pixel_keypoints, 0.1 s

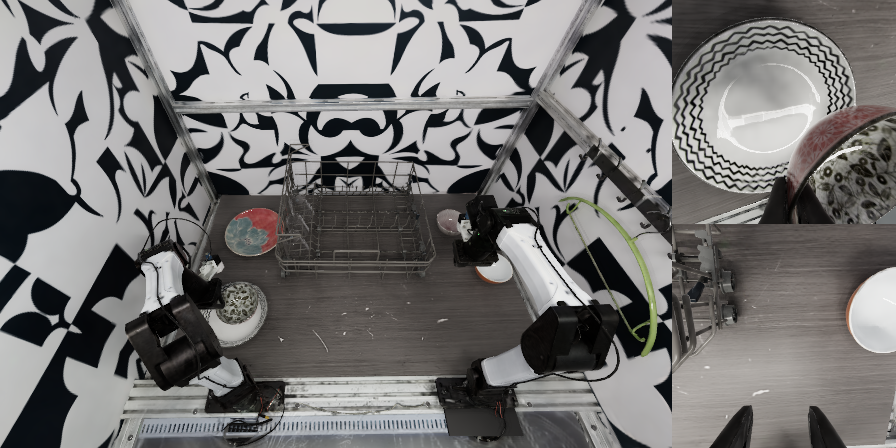R 369 110 817, 6 48 88, 100 -4 -5, 35. L -329 227 800, 28 60 75, 96 -17 -23, 5. Camera 885, 0 -63 -78

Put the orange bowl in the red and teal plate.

R648528585629559568650555563 L346591500377619502372620500
